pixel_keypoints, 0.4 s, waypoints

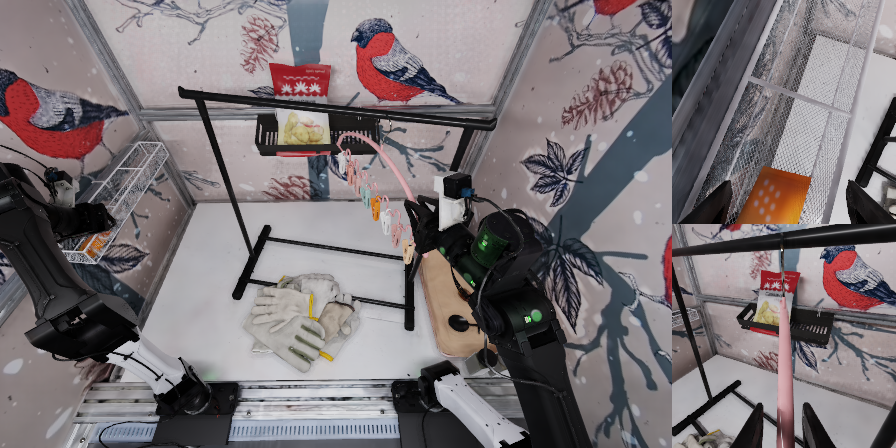R 153 -39 533, -42 -65 63, 91 -32 27, 28. L -588 7 674, -17 13 98, 94 -26 20, 79. Camera 873, -1 -65 -76

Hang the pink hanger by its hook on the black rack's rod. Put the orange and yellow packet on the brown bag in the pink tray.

R620534511573472519581467504 L230500543287509533247525533
